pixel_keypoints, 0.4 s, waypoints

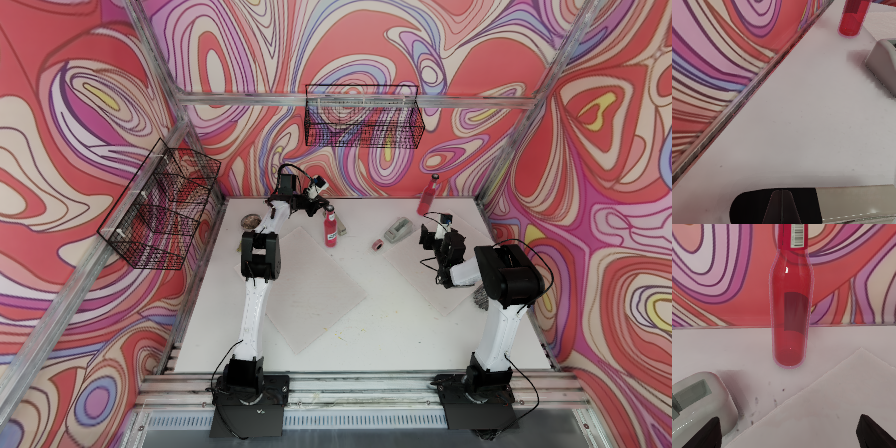R 361 12 1017, 3 -63 77, 100 2 -1, 78. L -39 -84 1091, 80 -2 60, 44 69 -57, 0. Camera 883, 1 -64 -77

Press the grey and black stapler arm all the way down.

R606539500582504500611505500 L466473531492477529490472529
